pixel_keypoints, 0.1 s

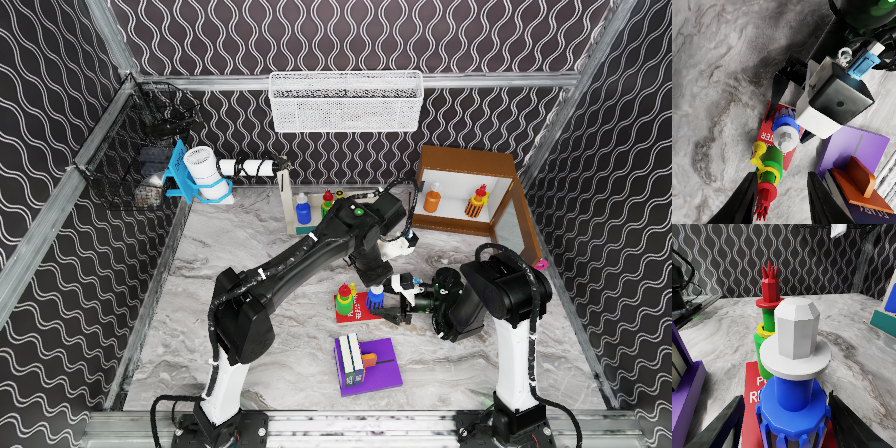R 103 194 906, -99 -2 15, 11 -78 62, 63. L 87 118 809, 23 52 82, 43 70 -57, 40. Camera 888, -1 -62 -78

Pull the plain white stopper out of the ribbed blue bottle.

R587616500539633503540593497 L529541500543590502533563498
